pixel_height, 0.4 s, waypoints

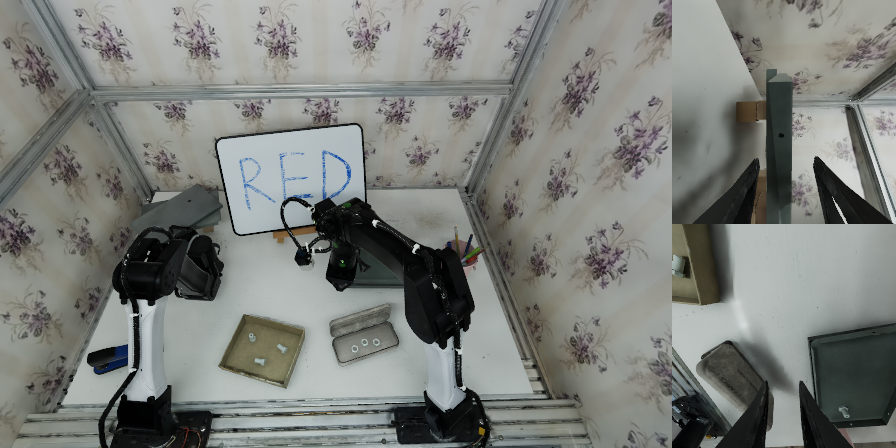R 13 750 449, -6 100 -3, 17 4 98, 27. L -471 792 635, -75 2 67, 0 -100 2, 50. Camera 863, 0 76 65, 100 0 0

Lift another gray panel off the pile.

R286328099501553493501 L177235071500500500500
